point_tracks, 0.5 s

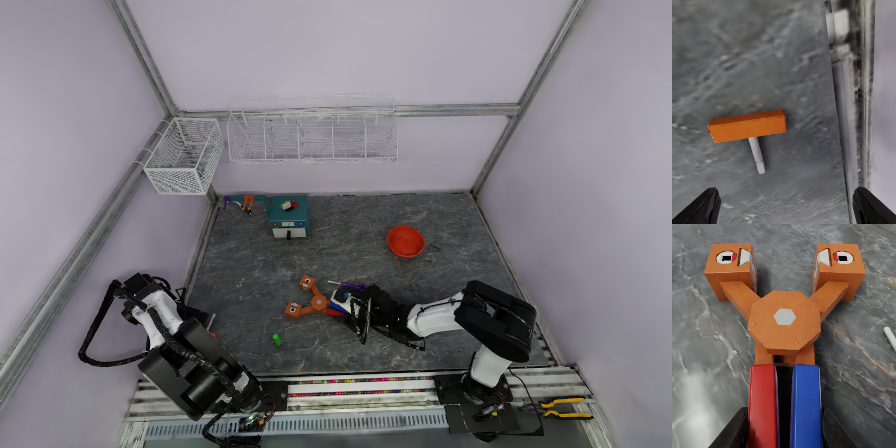R 12 277 864, -76 12 64, 38 -72 58, 41. L -423 285 787, -9 49 87, -96 -27 5, 83. Camera 873, 0 -63 -78
0: (371.8, 314.8, 0.786)
1: (336.3, 320.3, 0.846)
2: (343.4, 302.9, 0.881)
10: (171.2, 314.6, 0.683)
11: (172.6, 317.7, 0.790)
12: (206.1, 328.1, 0.784)

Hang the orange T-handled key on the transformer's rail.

0: (371.9, 315.2, 0.786)
1: (339.3, 314.9, 0.859)
2: (341.7, 309.2, 0.871)
10: (176.6, 320.0, 0.686)
11: (181.0, 325.8, 0.794)
12: (213.3, 335.2, 0.780)
